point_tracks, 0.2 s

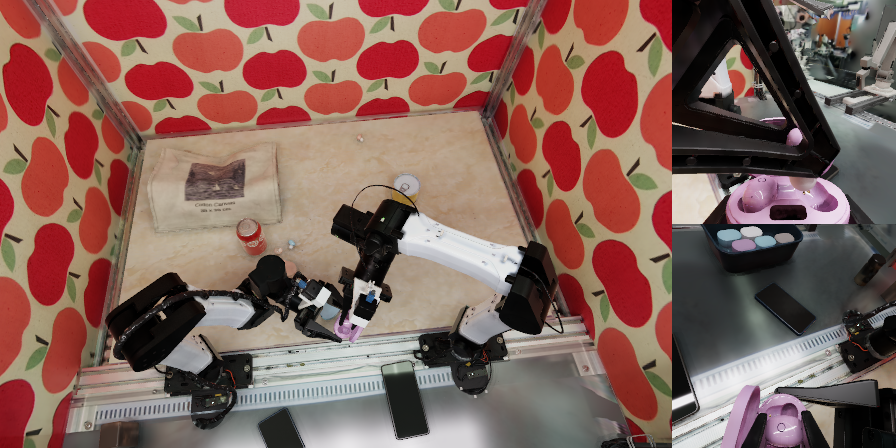R 25 188 760, -38 90 18, -92 -38 -3, 20. L 16 208 806, 87 44 -24, -50 73 -46, 59. Camera 977, -2 -48 -88
0: (373.4, 266.0, 0.738)
1: (358.1, 324.3, 0.761)
2: (339.4, 316.6, 0.759)
10: (294.9, 296.6, 0.835)
11: (334.2, 341.2, 0.788)
12: (352.8, 308.6, 0.824)

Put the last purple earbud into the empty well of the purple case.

0: (372.5, 270.5, 0.745)
1: (355.5, 327.5, 0.768)
2: (339.2, 320.6, 0.766)
10: (294.9, 296.7, 0.835)
11: (335.9, 338.2, 0.791)
12: (351.3, 311.4, 0.821)
